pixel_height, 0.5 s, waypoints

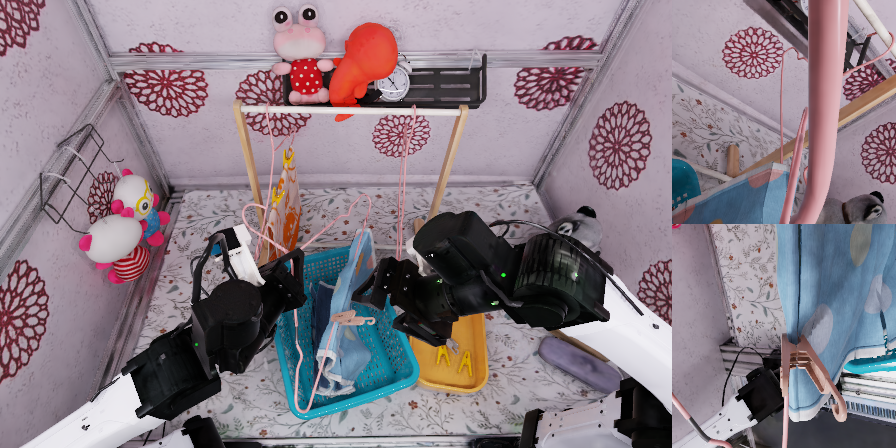R 61 512 265, -62 75 22, 73 66 -18, 80. L -65 508 354, 39 16 91, 68 -72 -16, 5. Camera 886, 0 77 64, 100 1 0

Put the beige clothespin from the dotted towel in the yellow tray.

R371317338504499509483 L296257379500500500495
